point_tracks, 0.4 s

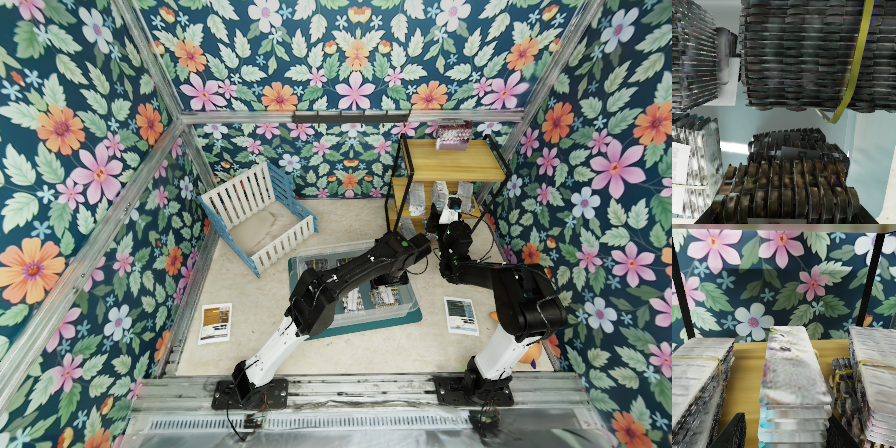R 350 -56 915, 10 -77 63, 100 8 -6, 48. L 150 183 866, -5 48 88, 99 -12 12, 64. Camera 885, 0 -63 -77
0: (446.4, 235.9, 0.840)
1: (430.6, 206.4, 0.917)
2: (451.3, 207.9, 0.913)
10: (391.9, 269.4, 0.761)
11: (396.1, 280.1, 0.871)
12: (370.5, 283.9, 0.861)

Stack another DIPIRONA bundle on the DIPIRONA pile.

0: (445.9, 232.0, 0.851)
1: (430.6, 203.4, 0.930)
2: (450.9, 205.0, 0.925)
10: (391.6, 269.9, 0.762)
11: (394.4, 280.2, 0.871)
12: (372.6, 283.6, 0.864)
